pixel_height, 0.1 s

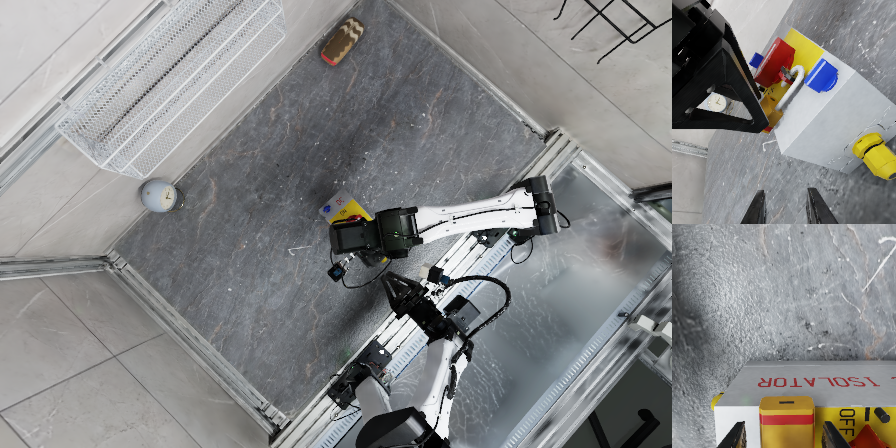R 55 795 -2, -19 96 -18, -68 0 73, 44. L 130 802 -77, -66 28 70, 58 78 24, 24. Camera 928, 0 100 7, 100 0 0

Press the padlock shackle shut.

R361247159500507499499 L389279126500500500499
